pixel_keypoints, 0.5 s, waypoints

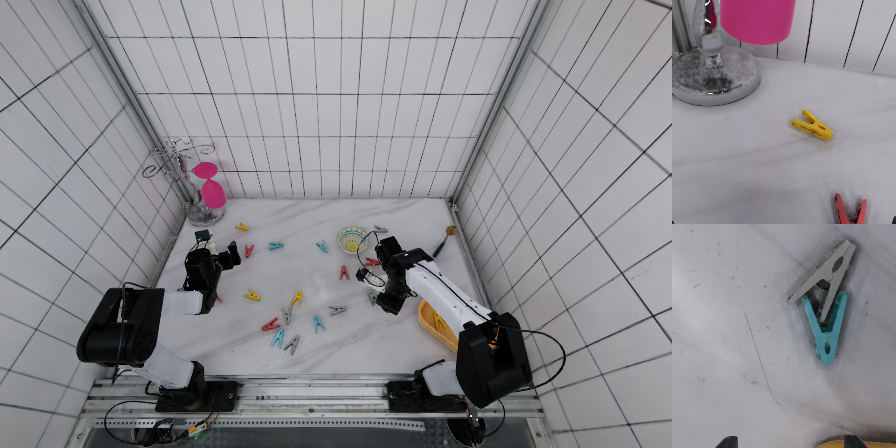R 158 228 835, -3 58 82, 52 -69 50, 49. L -385 77 940, -14 -52 84, 98 -18 5, 92. Camera 887, 0 -64 -77

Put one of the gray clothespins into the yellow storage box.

R506580528505626512503594523 L376570500
